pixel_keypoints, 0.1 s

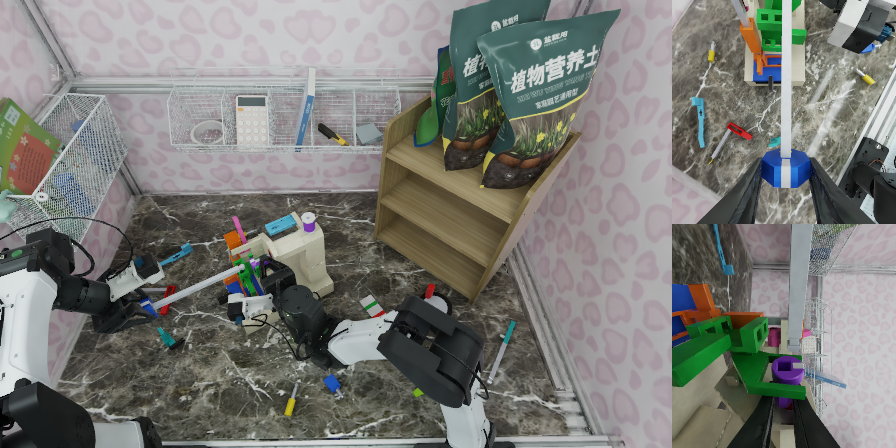R -153 86 833, -53 -63 57, -3 -66 -75, 18. L -373 164 750, 44 35 82, 51 66 -55, 44. Camera 879, -1 -64 -77

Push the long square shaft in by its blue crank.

R453616496429558487428550503 L251606500312630517309618484
